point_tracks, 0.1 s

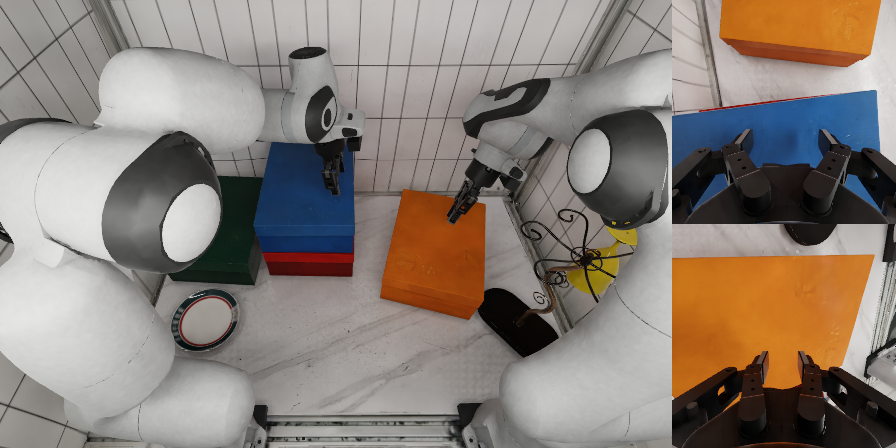R 316 -25 924, -39 79 47, -27 39 -88, 34. L 5 -112 880, 17 61 78, -14 79 -59, 73. Camera 881, -1 -64 -77
0: (480.0, 176.4, 0.867)
1: (453.4, 211.1, 0.948)
2: (454.1, 218.5, 0.900)
10: (329.1, 142.9, 0.787)
11: (335.3, 193.5, 0.852)
12: (340.4, 167.2, 0.907)

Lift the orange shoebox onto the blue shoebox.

0: (499.1, 180.0, 0.855)
1: (471.1, 215.1, 0.935)
2: (472.3, 222.7, 0.887)
10: (344.3, 141.7, 0.794)
11: (347.9, 193.0, 0.856)
12: (352.7, 168.0, 0.914)
